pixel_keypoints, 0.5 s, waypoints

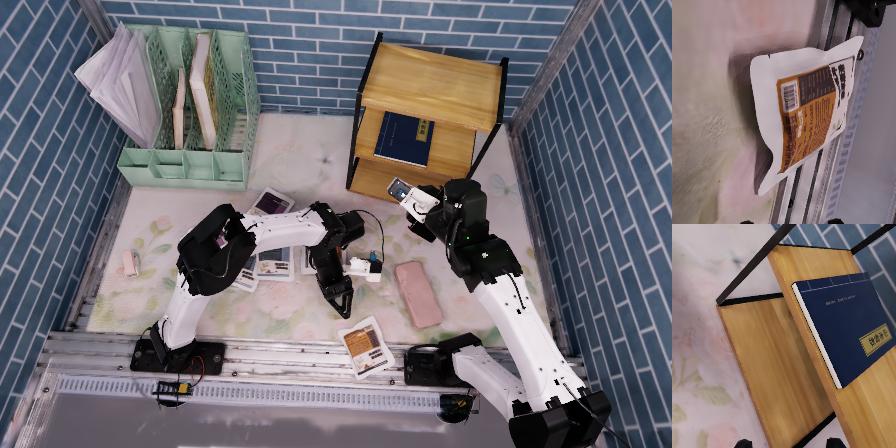R 167 -56 836, -28 -46 84, 57 -78 -24, 31. L 17 196 923, 30 92 26, 21 21 -95, 31. Camera 959, 3 -48 -87

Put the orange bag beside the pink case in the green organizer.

R609500501572477502589443499 L489570526510643527504632519
